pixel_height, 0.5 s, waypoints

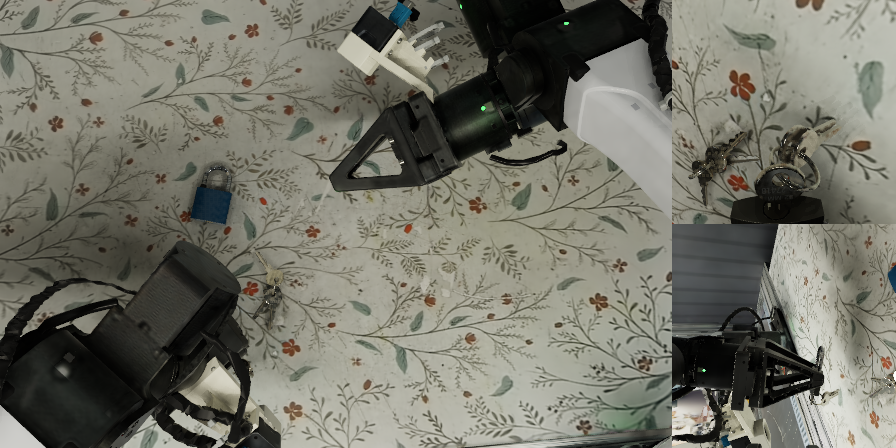R 30 592 139, -87 31 -37, 23 94 25, 20. L -89 692 1, 27 95 12, -72 29 -63, 32. Camera 760, 3 99 16, 100 -3 0

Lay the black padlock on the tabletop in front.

R350176167500500499500 L157340031484496533468
